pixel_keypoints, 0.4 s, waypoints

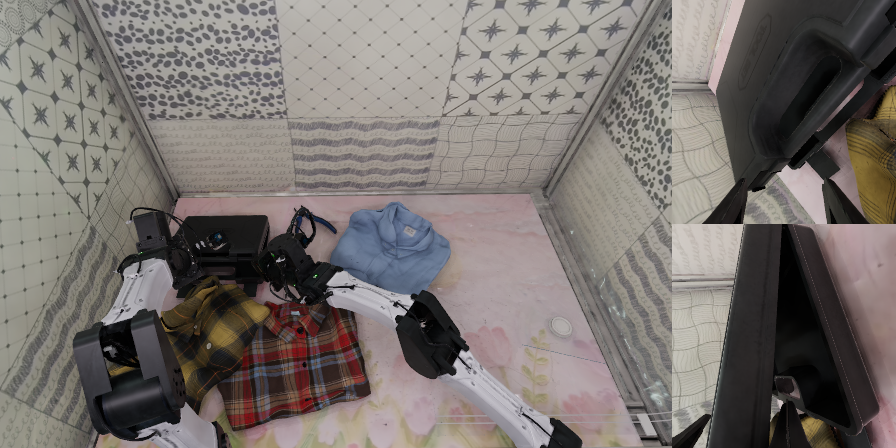R -200 94 984, -70 -12 70, 37 78 50, 0. L -346 84 917, -10 4 99, 50 86 2, 55. Camera 893, -1 -64 -77

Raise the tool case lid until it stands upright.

R450571500 L343569507364567511359526499
